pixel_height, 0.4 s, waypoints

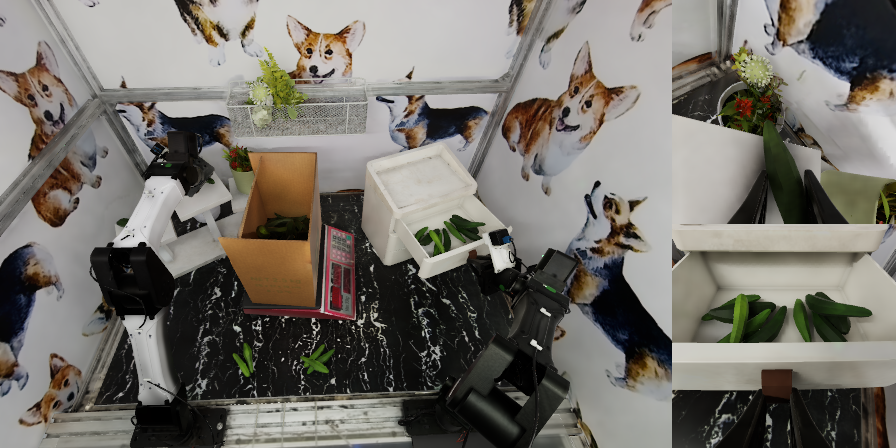R 346 658 437, -33 47 82, 93 -1 37, 20. L -407 601 699, -27 63 72, 61 -46 64, 31. Camera 854, 0 76 65, 100 1 0

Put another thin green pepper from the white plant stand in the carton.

R476264196499500500497 L198178248498500500490
